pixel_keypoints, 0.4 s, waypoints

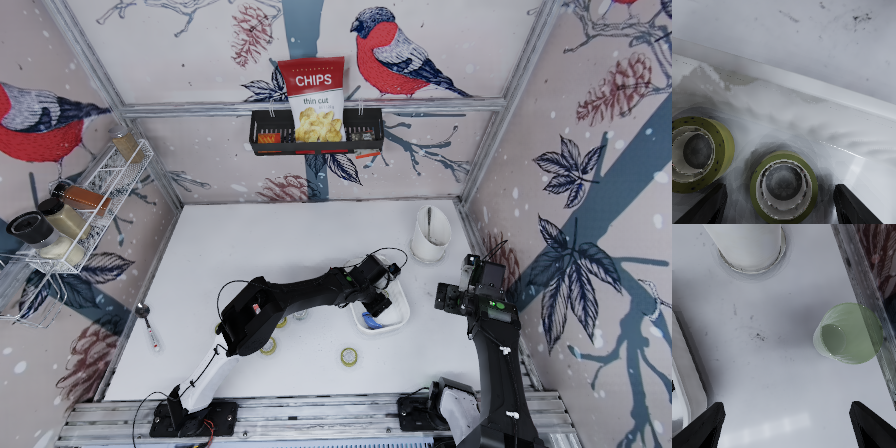R 325 198 800, 13 12 98, 97 17 -15, 85. L 133 226 939, 48 32 82, 52 65 -56, 72. Camera 886, -1 -64 -77

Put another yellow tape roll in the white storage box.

R635620500601605500642617500 L511583398540610408518573416
